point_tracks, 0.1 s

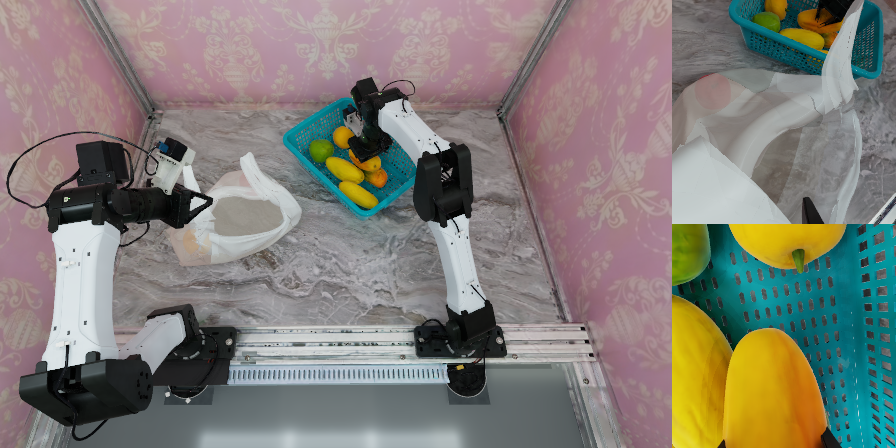R 80 -187 1014, -9 28 95, 85 -47 22, 39. L -263 -49 722, 53 -13 83, 81 35 -47, 20. Camera 872, 1 -48 -88
0: (373.0, 134.3, 0.900)
1: (355.8, 161.3, 1.008)
2: (373.7, 152.1, 1.021)
10: (144.2, 204.8, 0.622)
11: (209.7, 202.7, 0.713)
12: (196.8, 196.3, 0.732)

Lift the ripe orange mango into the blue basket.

0: (370.7, 129.4, 0.915)
1: (354.8, 151.0, 1.029)
2: (371.0, 141.8, 1.037)
10: (144.2, 204.9, 0.622)
11: (208.0, 201.9, 0.715)
12: (198.4, 197.2, 0.729)
